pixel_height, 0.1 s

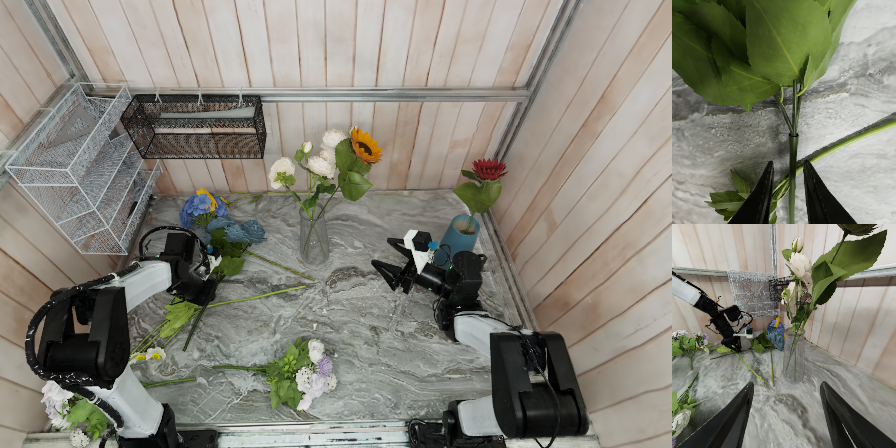R 112 675 466, -83 1 55, 55 1 83, 70. L -345 869 461, 7 96 27, 95 2 -32, 29. Camera 901, 0 77 63, 100 0 0

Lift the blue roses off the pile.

R385253226500500500501 L211293029497498499501
